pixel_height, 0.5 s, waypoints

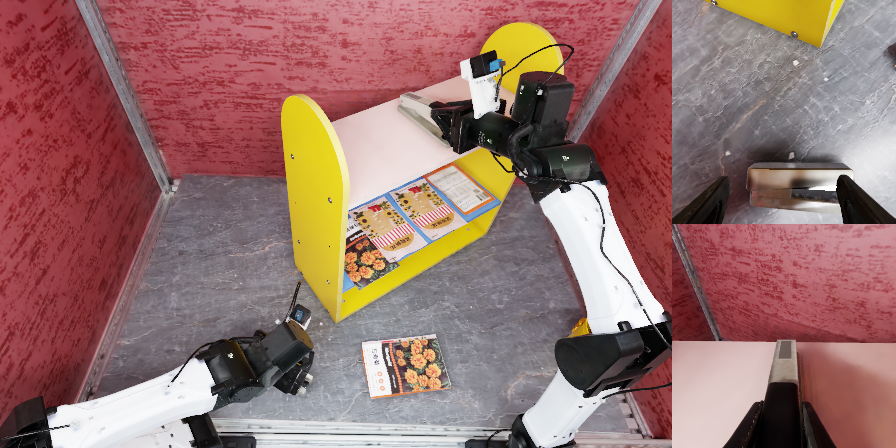R 201 408 604, -53 23 81, 84 1 54, 25. L -87 790 306, 17 84 52, 87 12 -48, 72. Camera 871, 1 77 64, 100 -2 0

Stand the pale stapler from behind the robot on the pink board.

R444112463500500500475 L287355082495558496499
